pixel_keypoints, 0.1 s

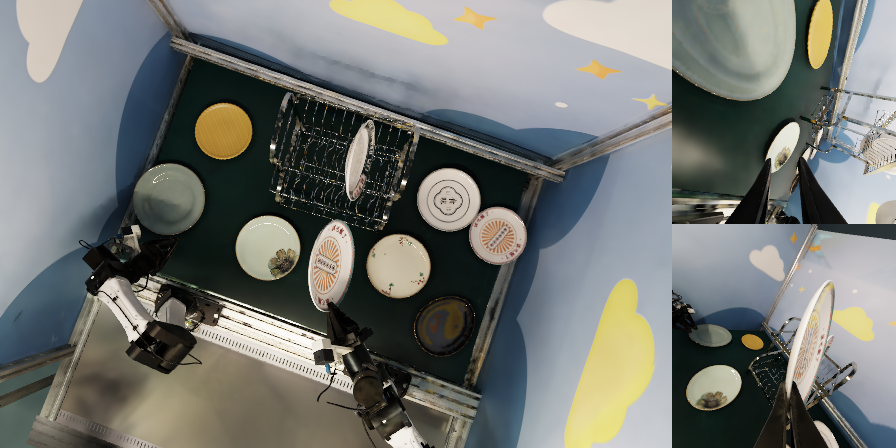R -10 184 1010, -45 -88 12, 75 -45 -48, 5. L -462 56 1317, 56 -50 66, 41 -53 -75, 28. Camera 1457, 0 -7 -100

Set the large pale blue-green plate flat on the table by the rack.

R524696484497619480504615484 L297567517329521515329532511
